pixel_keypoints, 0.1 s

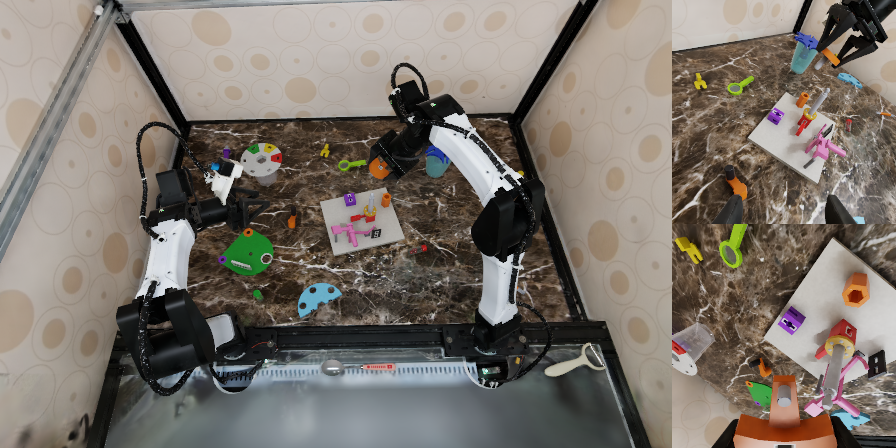R 111 -141 894, -40 32 86, 66 75 3, 53. L -182 -57 831, 80 -27 54, 60 48 -64, 50. Camera 923, -2 -47 -88

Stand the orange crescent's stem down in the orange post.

R565389539547426544556437533 L362494516419498516408465512
